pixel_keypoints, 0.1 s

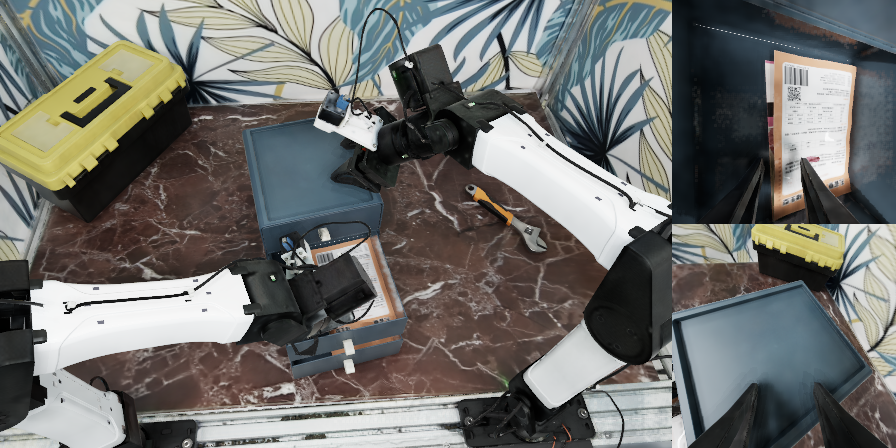R 12 -98 709, -68 13 72, 25 -88 40, 60. L -15 130 723, 20 11 97, 91 -38 -14, 36. Camera 777, 0 -55 -83

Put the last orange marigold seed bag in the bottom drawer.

R570396516506467509517401519 L470632494506613495476630495
